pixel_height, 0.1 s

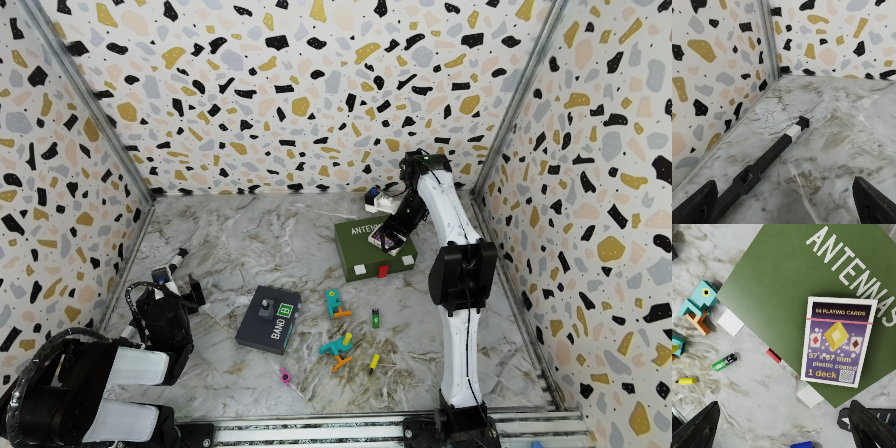R 153 712 549, -24 97 -3, 55 17 82, 93. L -420 763 435, -45 22 87, 89 11 43, 93. Camera 884, 0 77 64, 100 0 0

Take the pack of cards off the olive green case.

R395229166516506496500
